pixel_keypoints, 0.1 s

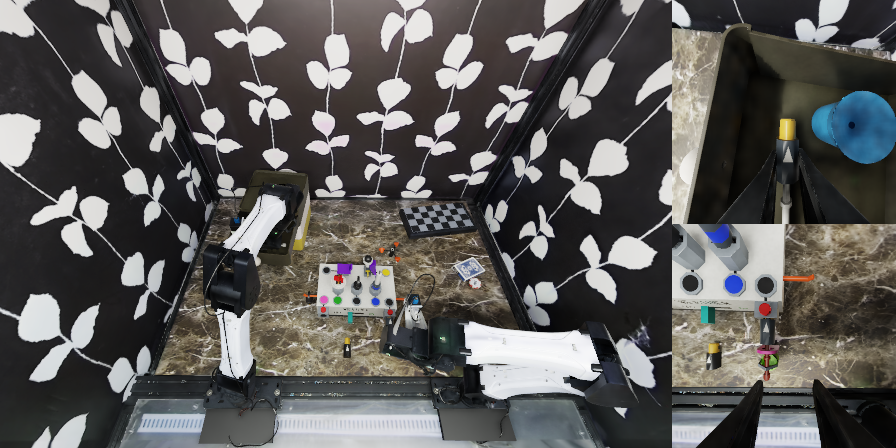R 191 307 736, -2 25 97, 100 1 1, 51. L -233 63 868, -51 49 70, -4 -83 56, 22. Camera 886, 1 -63 -77

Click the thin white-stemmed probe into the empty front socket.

R585683500556671500585671500 L440502499427523496426536502
